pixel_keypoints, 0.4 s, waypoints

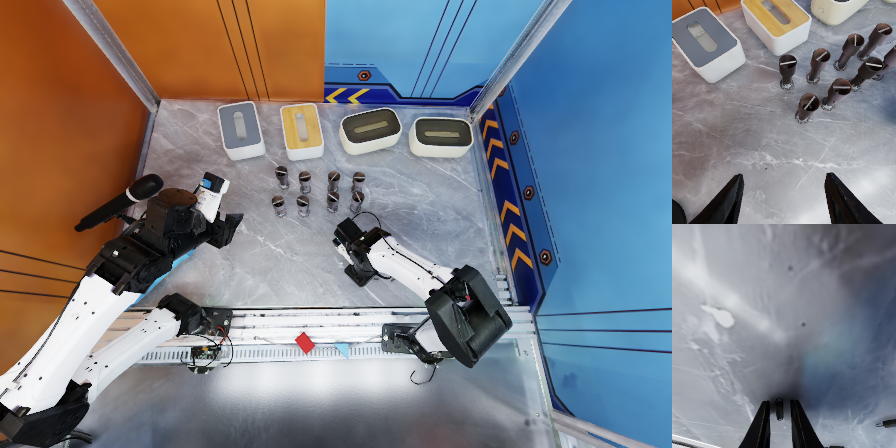R 81 146 842, 2 40 92, 72 -64 26, 16. L -253 -26 668, 26 -36 89, 91 41 -10, 60. Camera 849, 5 -33 -94

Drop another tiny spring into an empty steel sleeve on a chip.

R530557500524578502531569499 L356513500408495499377472501
